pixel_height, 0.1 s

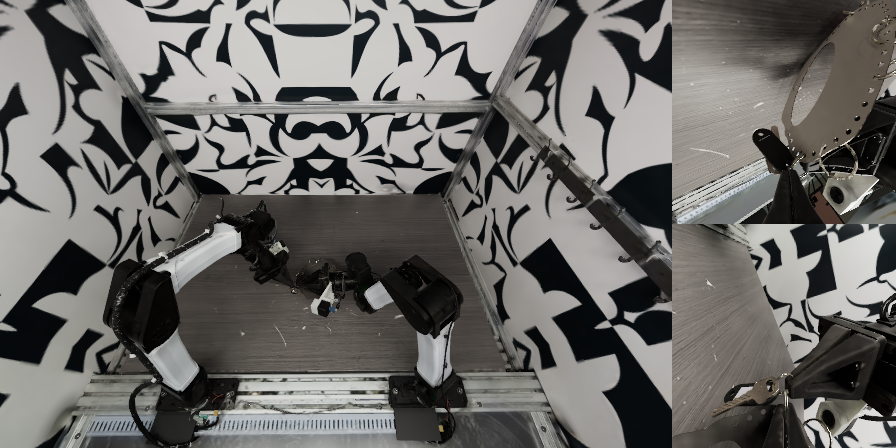R -98 686 318, -100 9 -3, -9 -94 33, 2. L -134 675 317, 58 77 -26, 82 -54 19, 1. Camera 802, 1 78 63, 100 -1 0

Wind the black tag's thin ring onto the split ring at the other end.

R301284115499500499498 L290283124500501499499
